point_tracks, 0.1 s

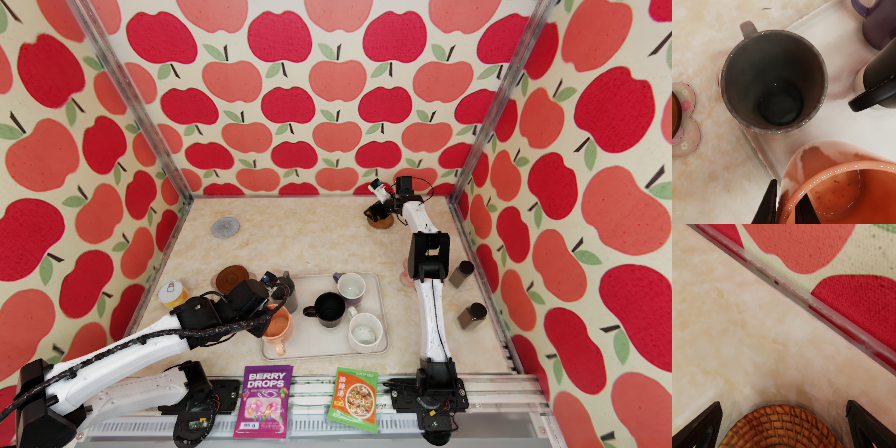R 154 -66 1140, -53 1 85, 72 -52 46, 92. L -192 242 764, 24 19 95, 87 39 -30, 13. Camera 868, 1 -64 -77
0: (394.4, 205.8, 1.038)
1: (364.3, 214.7, 1.114)
2: (382.4, 201.2, 1.166)
10: (241.3, 317.9, 0.650)
11: (270.9, 315.3, 0.759)
12: (261.4, 309.5, 0.769)

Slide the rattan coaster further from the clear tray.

0: (393.8, 207.1, 1.042)
1: (363.8, 215.8, 1.117)
2: (381.9, 202.4, 1.169)
10: (237.7, 319.5, 0.649)
11: (265.6, 315.9, 0.760)
12: (259.8, 312.4, 0.766)
